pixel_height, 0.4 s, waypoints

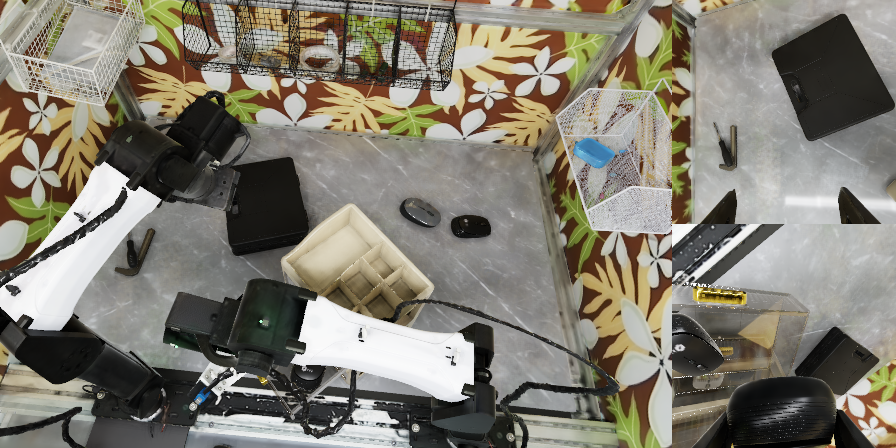R -104 635 192, -16 92 35, -74 -35 57, 59. L -208 583 426, -13 84 53, 96 23 -15, 66. Camera 887, 2 86 52, 100 -3 0

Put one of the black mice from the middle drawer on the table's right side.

R288285333507516529460 L206186304501500500501
